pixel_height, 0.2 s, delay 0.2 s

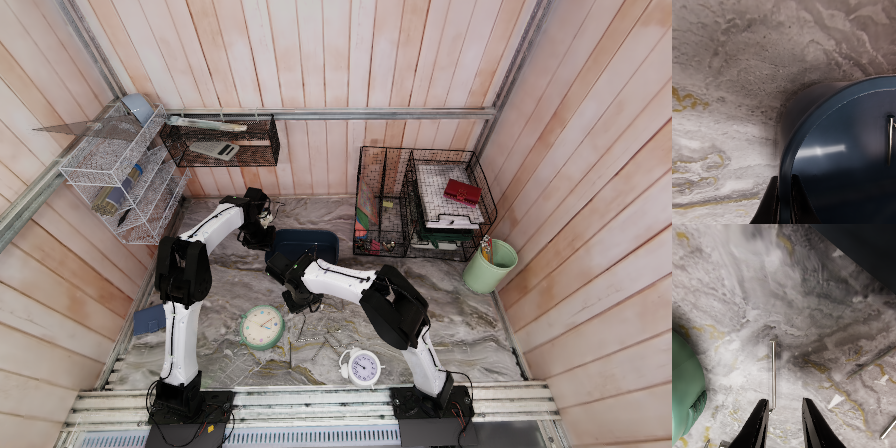R -104 839 378, -8 98 16, 86 -1 51, 24. L -234 827 573, 19 98 11, 98 -19 -5, 6. Camera 882, 0 77 63, 100 1 0

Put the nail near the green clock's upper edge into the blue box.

R300303047508499505501 L269248051500498502494
